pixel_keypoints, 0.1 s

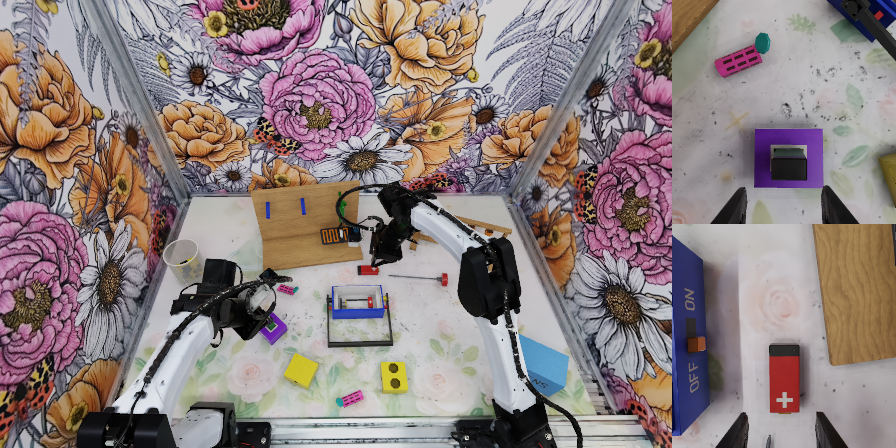R 108 94 979, -39 60 70, -1 -76 65, 39. L -182 218 835, 31 28 91, 74 53 -42, 44. Camera 880, 0 -65 -76

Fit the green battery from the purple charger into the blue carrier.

R561512499540564497538534502 L393633498433651495414623500
